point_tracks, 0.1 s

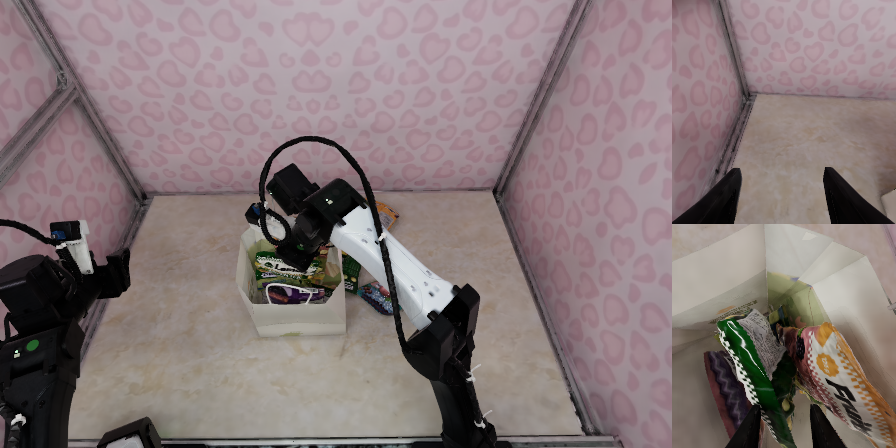R -88 61 771, -33 37 87, 41 -77 48, 36. L -432 60 712, -8 -49 87, 100 -8 5, 64. Camera 880, -1 -64 -77
0: (308.5, 233.6, 0.666)
1: (286.7, 265.2, 0.757)
2: (299.4, 243.1, 0.784)
10: (73.9, 297.5, 0.608)
11: (129.8, 254.0, 0.715)
12: (84.0, 257.7, 0.710)

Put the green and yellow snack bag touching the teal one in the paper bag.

0: (318.4, 227.1, 0.633)
1: (287.9, 256.3, 0.723)
2: (303.2, 234.4, 0.750)
10: (73.9, 297.4, 0.608)
11: (129.7, 253.9, 0.714)
12: (84.1, 257.6, 0.710)
